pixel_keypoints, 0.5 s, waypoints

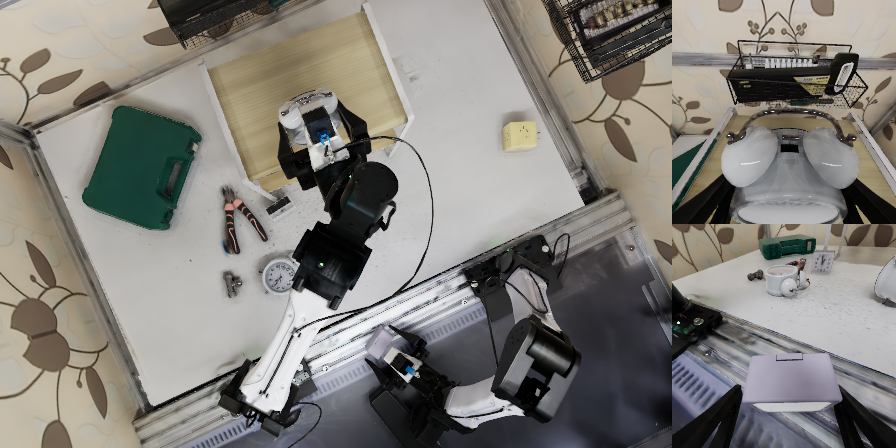R 102 269 1065, -75 -50 43, 60 -79 11, 83. L -36 -153 703, -36 -86 35, 92 -38 1, 84. Camera 1104, 0 -5 -100

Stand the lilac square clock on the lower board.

R589730506538687504551664496 L496388534489280534451301534
